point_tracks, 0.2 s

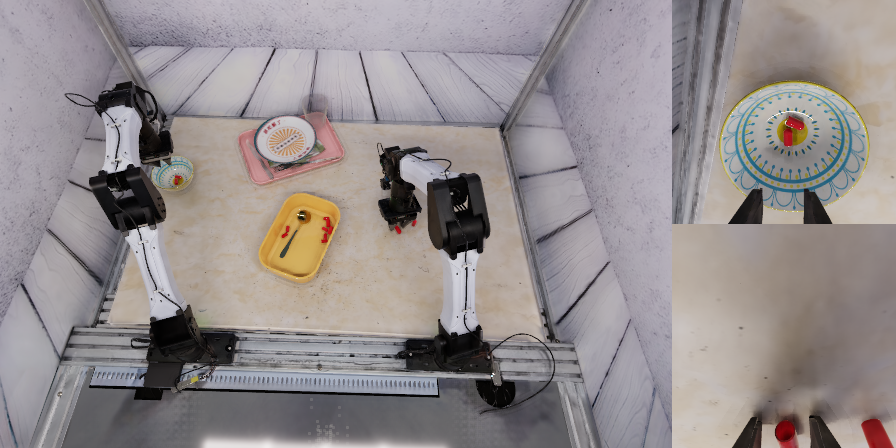R 172 3 1070, 3 62 78, 97 -22 14, 26. L -484 -175 1056, -4 37 93, 96 -23 14, 22. Camera 951, 1 -48 -87
0: (401.2, 196.6, 0.976)
1: (389.0, 226.9, 1.067)
2: (404.3, 223.4, 1.073)
10: (145.1, 136.7, 0.944)
11: (171.0, 160.0, 1.059)
12: (155.8, 163.1, 1.053)

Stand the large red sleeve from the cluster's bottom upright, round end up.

0: (403.5, 196.2, 0.957)
1: (388.0, 219.8, 1.061)
2: (403.9, 216.0, 1.067)
10: (145.1, 136.8, 0.944)
11: (171.0, 160.1, 1.059)
12: (155.7, 163.2, 1.053)
